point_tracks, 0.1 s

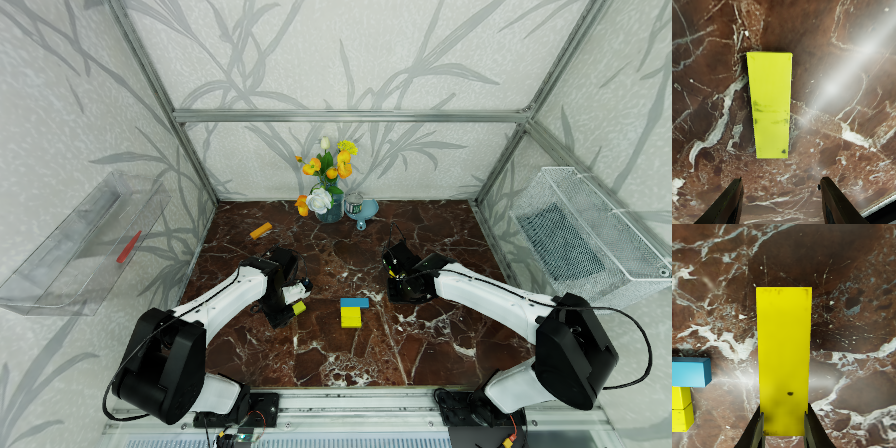R 190 214 760, -2 43 90, 100 -1 2, 28. L -166 269 739, -1 67 74, 60 60 -53, 56. Camera 796, 0 -64 -77
0: (410.6, 286.8, 0.651)
1: (391.3, 295.2, 0.759)
2: (407.2, 294.9, 0.760)
10: (272.1, 297.4, 0.650)
11: (285.8, 326.5, 0.719)
12: (273.3, 306.0, 0.759)

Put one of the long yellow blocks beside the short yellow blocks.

0: (396.2, 309.9, 0.618)
1: (380.8, 314.5, 0.727)
2: (394.0, 314.8, 0.726)
10: (271.9, 297.4, 0.660)
11: (285.4, 324.7, 0.733)
12: (273.7, 304.4, 0.771)
